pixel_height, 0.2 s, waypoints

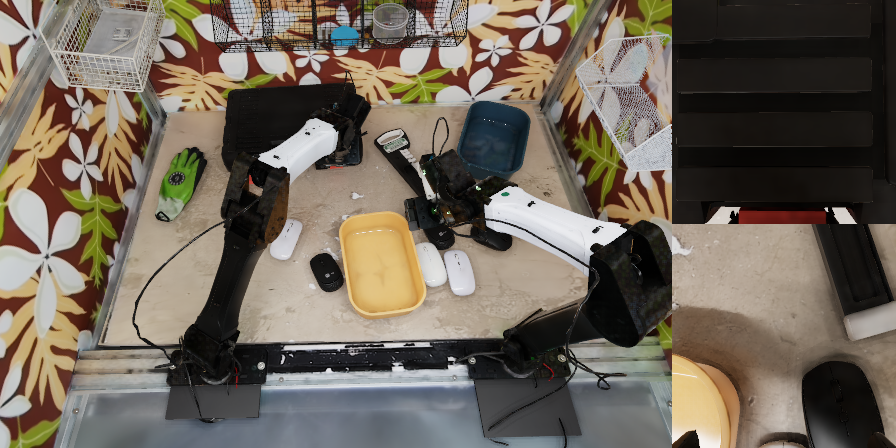R 180 766 492, -16 86 48, 97 5 24, 81. L -19 809 686, -6 88 46, 100 3 6, 34. Camera 869, -2 86 52, 100 2 0

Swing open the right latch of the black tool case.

R419190114510488504501 L338159061505501499498
